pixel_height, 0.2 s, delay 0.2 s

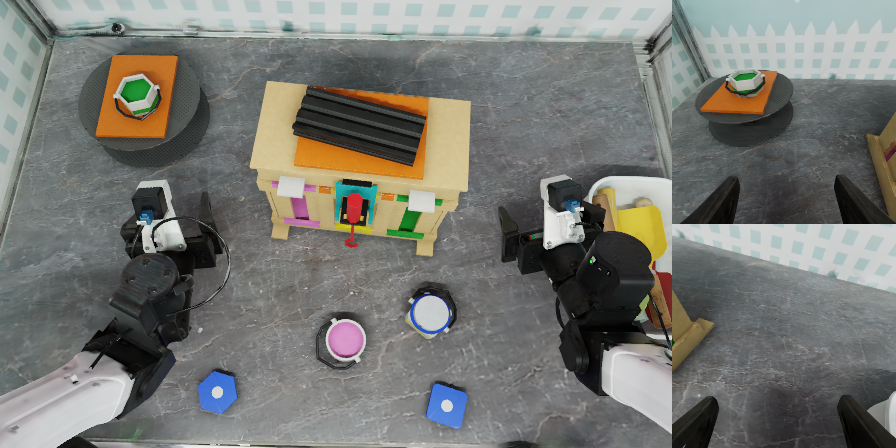R 289 650 252, -10 42 90, 97 -16 18, 88. L -226 615 246, -10 27 96, 99 4 9, 67. Camera 729, -1 94 33, 100 1 0

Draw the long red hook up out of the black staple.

L204212136510500497486
